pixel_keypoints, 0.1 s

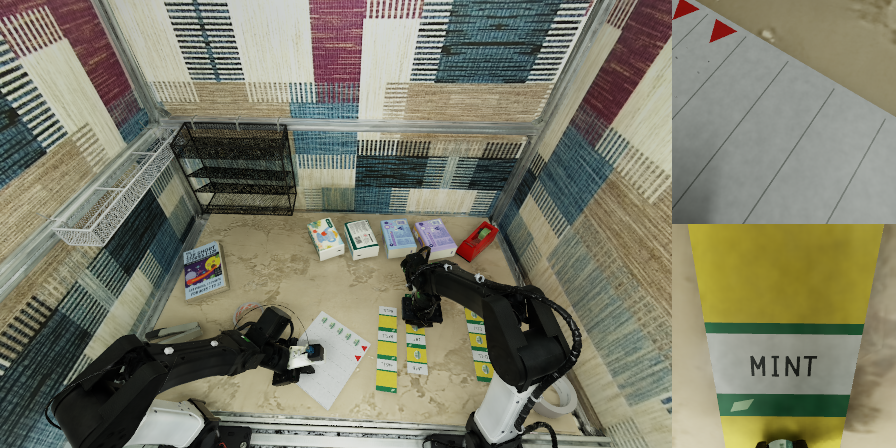R 228 286 853, 2 71 71, 99 7 -9, 12. L -68 377 773, 66 53 53, -3 73 -69, 0. Camera 834, -1 -69 -72

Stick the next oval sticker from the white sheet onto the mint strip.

R588615499575647499583648500 L437699502471726503472715503
